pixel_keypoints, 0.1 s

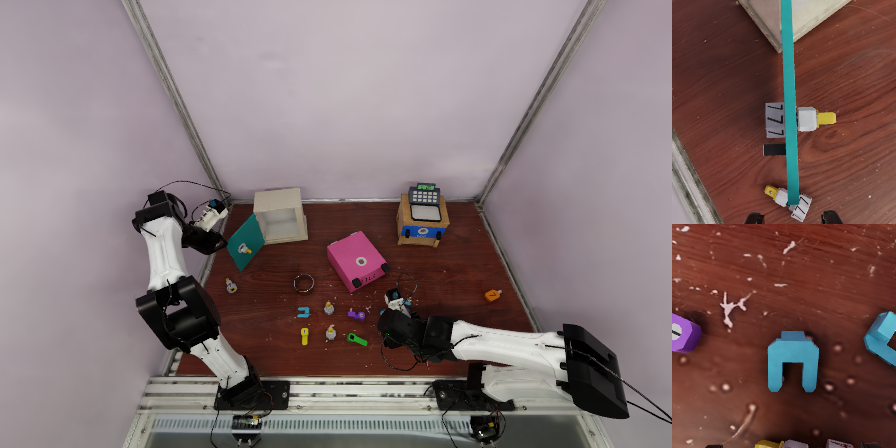R 172 299 801, -14 10 98, 96 -22 16, 60. L -361 56 823, 26 22 94, 88 36 -33, 27. Camera 873, -2 -64 -77

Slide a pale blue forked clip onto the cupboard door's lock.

R571664509541652506568640509 L354517500391532498378522502
